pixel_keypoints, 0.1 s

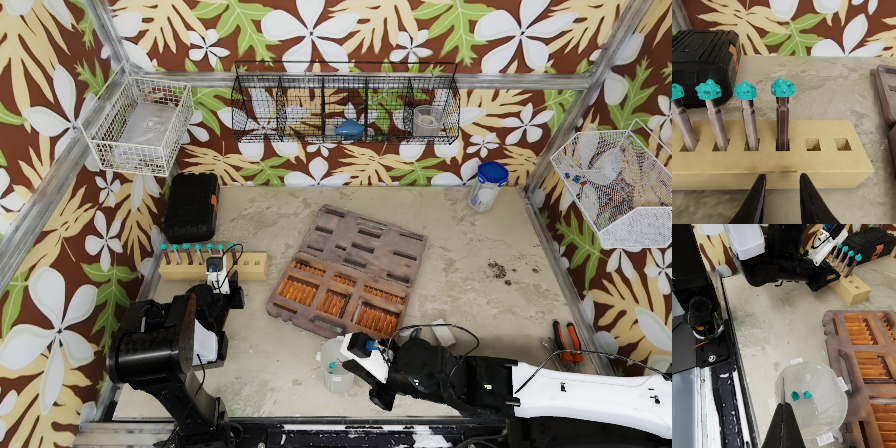R 24 262 676, -81 7 59, 36 -73 58, 2. L -272 131 945, 1 -55 84, 100 0 -2, 23. Camera 885, 0 -63 -78

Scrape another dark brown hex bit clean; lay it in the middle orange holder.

R573729500512719502514706498 L382623496404568492385568492
